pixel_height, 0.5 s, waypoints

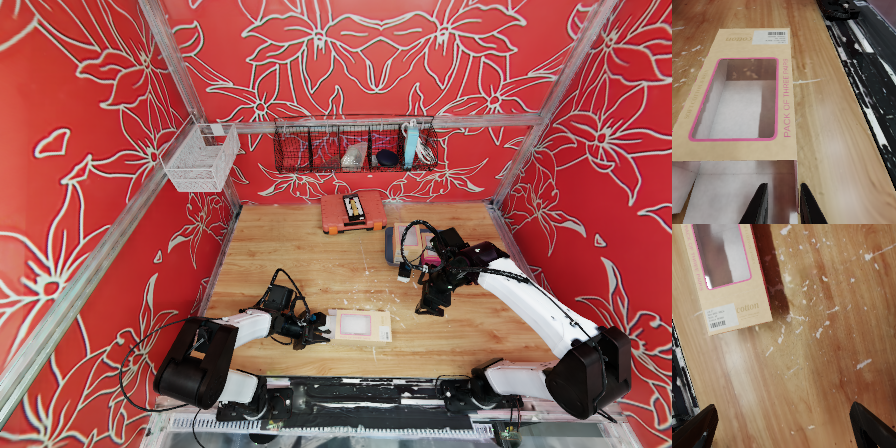R 210 714 359, -39 92 8, 30 4 95, 93. L -63 828 294, 84 53 -5, -6 0 -100, 21. Camera 868, -3 74 67, 100 4 0

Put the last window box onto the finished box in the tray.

R380305129493479502501 L303324113456467497493
